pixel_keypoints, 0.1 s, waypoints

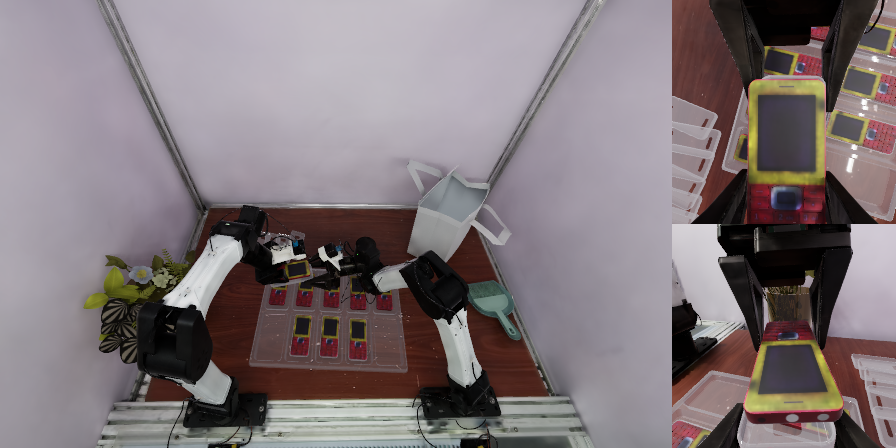R -85 147 861, -97 15 -16, -22 -74 64, 55. L -150 136 830, 43 47 77, 22 78 -59, 52. Camera 903, 3 -65 -76

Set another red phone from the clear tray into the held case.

R511563500473581516471566485 L422548500449578515449565486
